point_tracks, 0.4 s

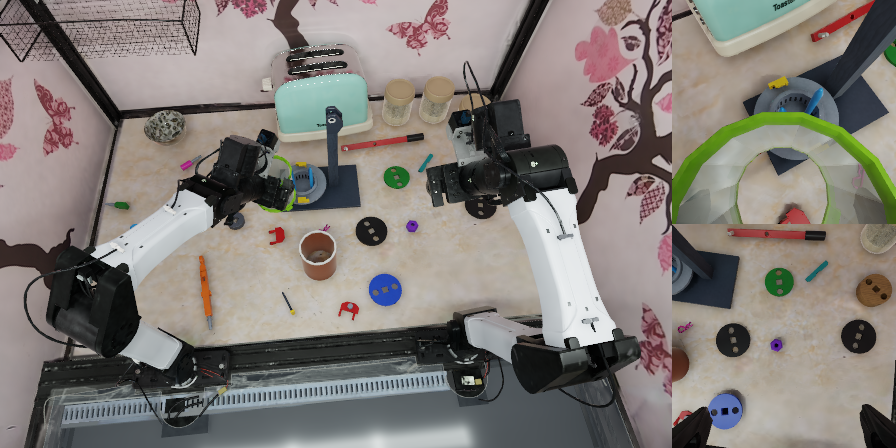R 224 -79 742, -10 -4 99, 97 -21 9, 96. L -146 -96 896, 28 -21 93, 92 35 -20, 89. Camera 915, -1 -45 -89
0: (485.1, 177.1, 0.623)
1: (425.5, 188.1, 0.737)
2: (483.5, 176.0, 0.747)
10: (245.8, 188.4, 0.784)
11: (293.4, 189.7, 0.885)
12: (251.2, 173.9, 0.907)

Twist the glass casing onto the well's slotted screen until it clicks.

0: (485.1, 177.1, 0.623)
1: (425.5, 188.1, 0.737)
2: (483.5, 176.0, 0.748)
10: (257.3, 179.1, 0.776)
11: (300.9, 180.9, 0.874)
12: (276.6, 166.5, 0.892)
